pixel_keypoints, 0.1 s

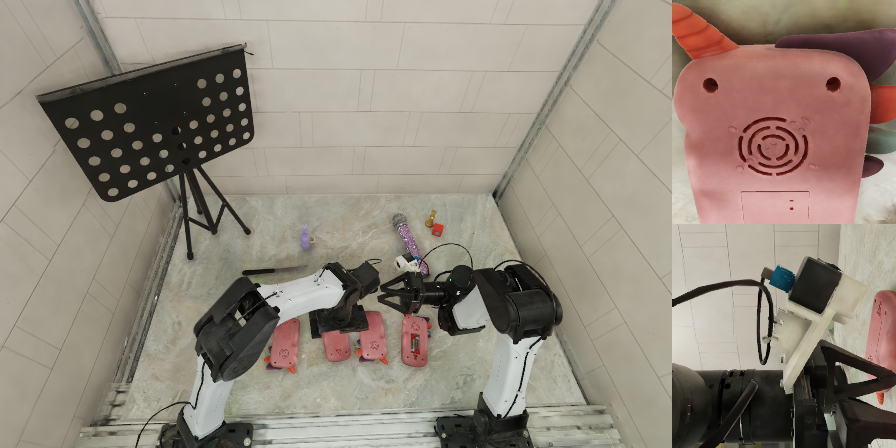R 120 173 848, -100 1 -3, -2 64 77, 51. L 4 274 881, -2 64 77, 98 -12 13, 84. Camera 902, 3 -63 -78

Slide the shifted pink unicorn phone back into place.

R596603501550592498546616504 L502633514518659512482667512
